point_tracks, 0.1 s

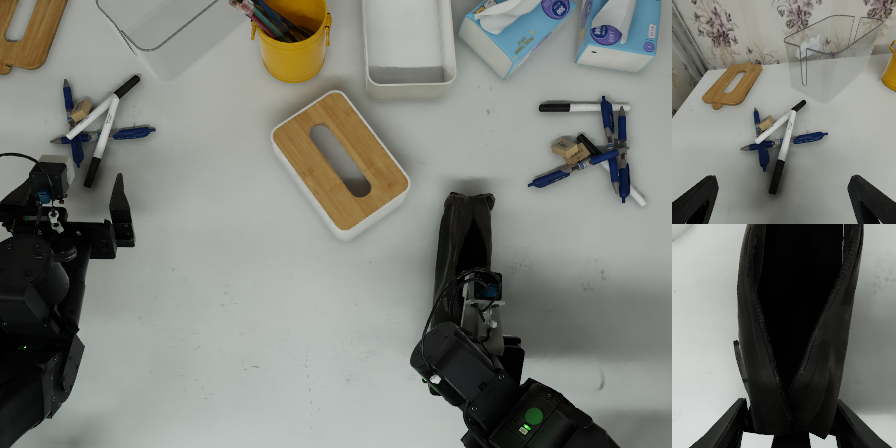R 157 146 817, -2 -24 97, 100 7 4, 58. L -314 -50 787, -6 -82 57, 99 3 15, 89. Camera 868, 2 -23 -97
0: (483.5, 385.6, 0.700)
1: (429.6, 337.9, 0.815)
2: (491.0, 341.5, 0.818)
10: (60.2, 267.5, 0.719)
11: (124.5, 184.6, 0.795)
12: (30.7, 181.1, 0.779)

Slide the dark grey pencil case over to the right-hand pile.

0: (485.7, 348.1, 0.709)
1: (437.5, 306.5, 0.826)
2: (496.0, 313.0, 0.826)
10: (60.2, 267.5, 0.719)
11: (124.5, 184.6, 0.795)
12: (30.7, 181.0, 0.779)
